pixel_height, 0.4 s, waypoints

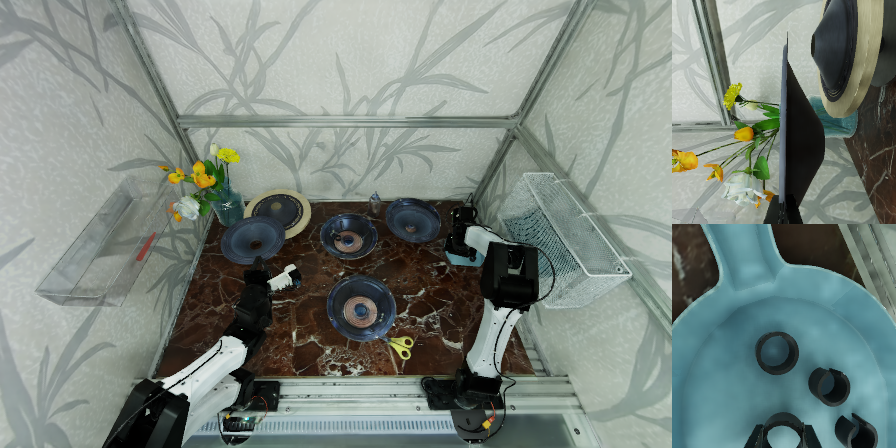R 472 862 582, 38 87 31, 87 -22 -44, 23. L -226 695 431, -21 6 98, 0 100 -6, 2. Camera 890, 0 77 64, 100 0 0

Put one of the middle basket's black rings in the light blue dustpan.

R461249028501500500496 L259261195500500500498
